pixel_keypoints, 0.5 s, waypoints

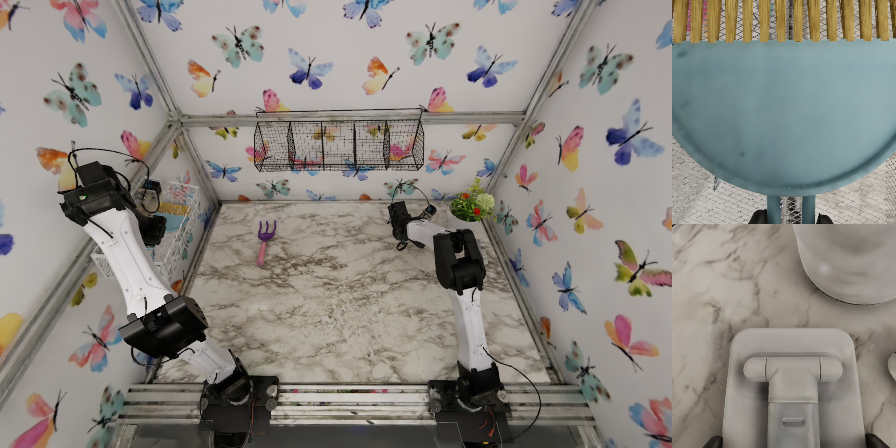R 336 33 1082, 64 3 76, 60 60 -53, 63. L -455 30 697, -23 28 93, 97 16 19, 23. Camera 881, -2 -65 -76

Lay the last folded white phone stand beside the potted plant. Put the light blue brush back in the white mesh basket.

R574512509584508497592518517 L300506524322524517313522523
